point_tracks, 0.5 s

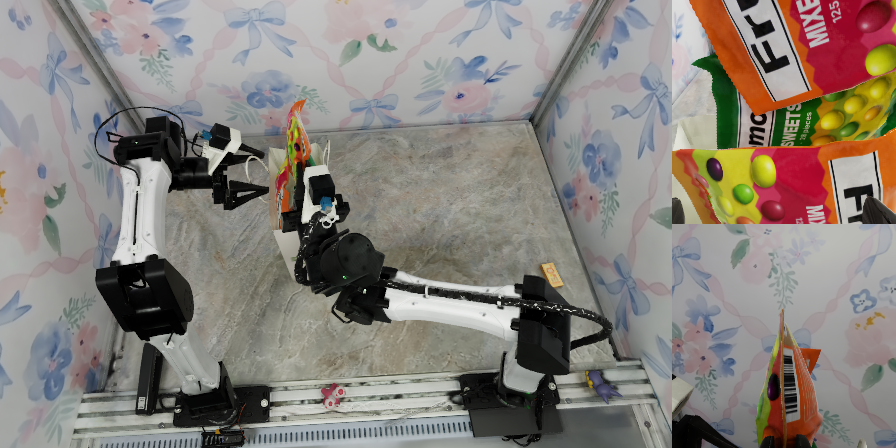R -52 -86 660, -23 -94 25, 96 -18 22, 11. L -147 -99 797, 95 -5 29, 19 85 -49, 83. Camera 970, -2 -49 -87
0: (320.2, 241.8, 0.630)
1: (294.0, 171.7, 0.657)
2: (313.3, 168.8, 0.664)
10: (193.8, 173.2, 0.762)
11: (262.4, 194.2, 0.772)
12: (256.9, 152.1, 0.823)

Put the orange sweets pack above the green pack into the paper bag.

0: (320.1, 246.7, 0.654)
1: (294.5, 179.3, 0.682)
2: (311.6, 176.0, 0.686)
10: (193.8, 173.2, 0.762)
11: (262.4, 193.8, 0.772)
12: (257.0, 152.5, 0.822)
